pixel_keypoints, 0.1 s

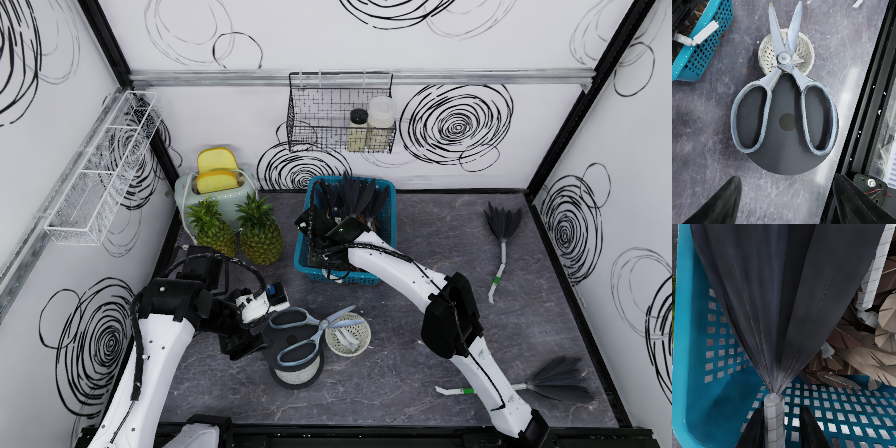R -24 91 975, -12 22 97, 99 12 9, 27. L -146 207 746, 50 40 77, 33 73 -60, 66. Camera 929, 0 -63 -78

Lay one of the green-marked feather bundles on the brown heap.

R504537450487539457509547458 L382637500431685503422631498
